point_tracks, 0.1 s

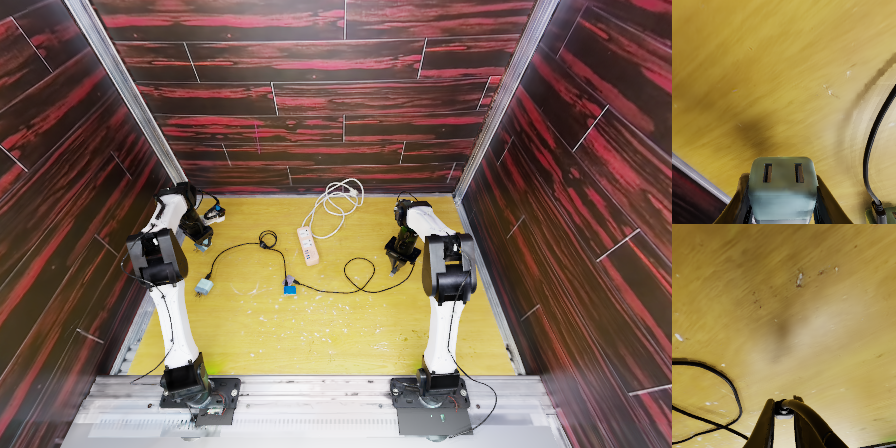R 203 142 955, -10 74 67, 81 45 -37, 15. L -479 63 1030, -4 59 80, 81 49 -32, 41. Camera 891, -1 -63 -78
0: (405.9, 241.4, 0.875)
1: (391.8, 263.7, 0.961)
2: (401.1, 269.0, 0.948)
10: (191.6, 221.5, 0.933)
11: (209.3, 245.7, 1.020)
12: (198.3, 237.1, 1.040)

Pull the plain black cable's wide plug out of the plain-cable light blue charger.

0: (408.5, 247.6, 0.890)
1: (396.3, 270.5, 0.972)
2: (401.6, 273.5, 0.965)
10: (194.9, 229.6, 0.959)
11: (207.1, 252.4, 1.043)
12: (203.7, 249.7, 1.051)
